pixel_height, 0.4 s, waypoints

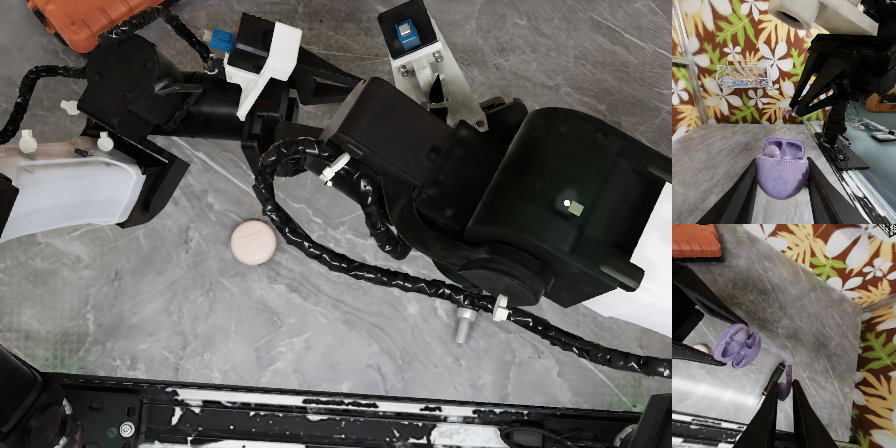R 92 529 228, 8 76 64, 91 -32 26, 14. L 21 571 264, 99 -11 -13, -13 -7 -99, 49. Camera 803, 0 96 29, 100 0 0

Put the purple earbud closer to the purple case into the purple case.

R439121293500456470493 L370130214497500502489
